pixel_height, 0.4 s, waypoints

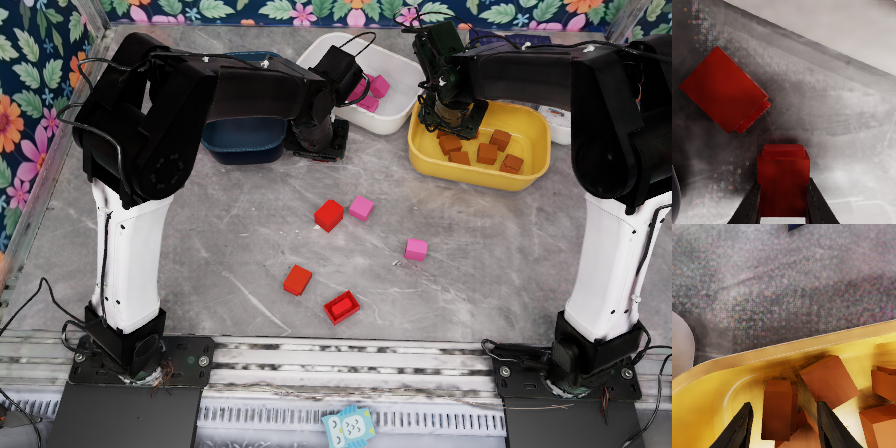R 212 650 568, 21 87 45, 90 1 -44, 46. L -28 676 521, 6 94 33, 98 0 -18, 31. Camera 693, 0 88 48, 100 0 0

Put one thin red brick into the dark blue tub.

R453115070499500500501 L321143045500500499488
